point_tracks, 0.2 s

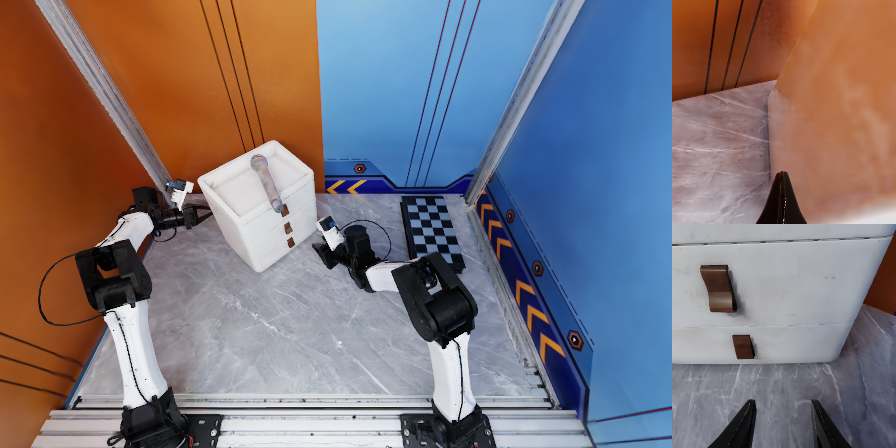R -48 58 889, -67 -25 70, 69 -54 47, 41. L -404 -43 933, 83 -22 52, 56 24 -79, 0. Camera 795, -1 -65 -76
0: (347.4, 255.5, 0.805)
1: (313.3, 248.5, 0.874)
2: (327.4, 237.3, 0.903)
10: (170.7, 218.6, 0.871)
11: (212.7, 211.4, 0.925)
12: (211.4, 210.2, 0.941)

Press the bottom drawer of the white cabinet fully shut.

10: (168.6, 216.9, 0.858)
11: (211.3, 209.4, 0.912)
12: (210.0, 208.1, 0.928)
